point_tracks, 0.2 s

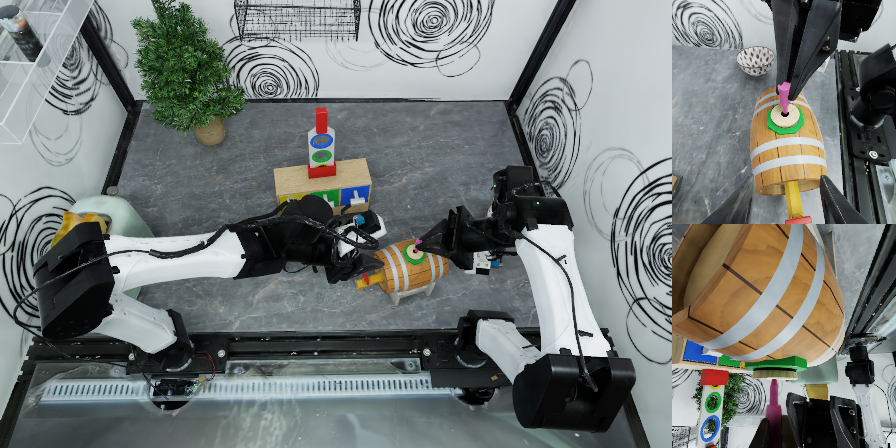R 169 38 780, -74 16 66, -28 82 -51, 10. L 73 56 779, 84 13 53, 21 82 -53, 45. Camera 881, 1 -51 -86
0: (485.0, 235.2, 0.701)
1: (425.2, 237.4, 0.788)
2: (422.6, 250.3, 0.773)
10: (320.8, 246.9, 0.715)
11: (378.7, 268.0, 0.762)
12: (369.9, 238.8, 0.796)

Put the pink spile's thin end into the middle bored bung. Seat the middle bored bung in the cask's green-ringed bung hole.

0: (483.7, 236.5, 0.706)
1: (423.9, 240.1, 0.790)
2: (422.0, 249.0, 0.779)
10: (320.8, 247.0, 0.715)
11: (378.8, 268.1, 0.761)
12: (369.9, 238.7, 0.796)
